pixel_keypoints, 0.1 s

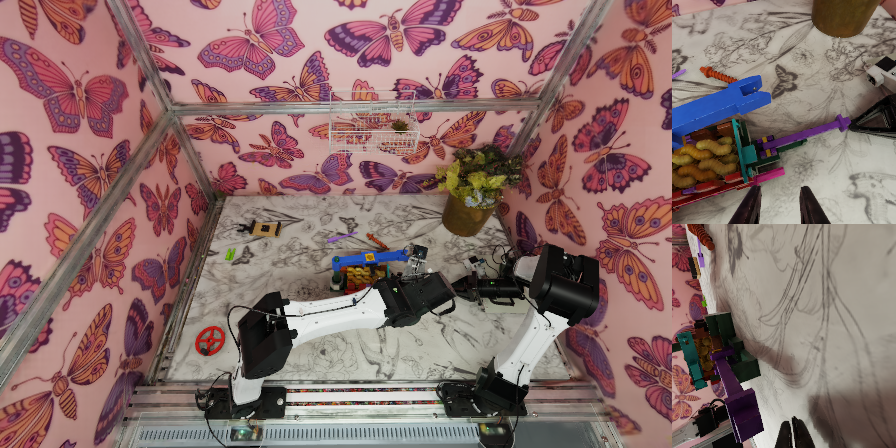R 367 208 939, -83 13 54, 48 66 58, 0. L 196 150 773, 27 -16 95, 94 25 -23, 28. Camera 885, -2 -63 -78

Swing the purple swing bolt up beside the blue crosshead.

R651593492609589491610594491 L572611500581587501565581499
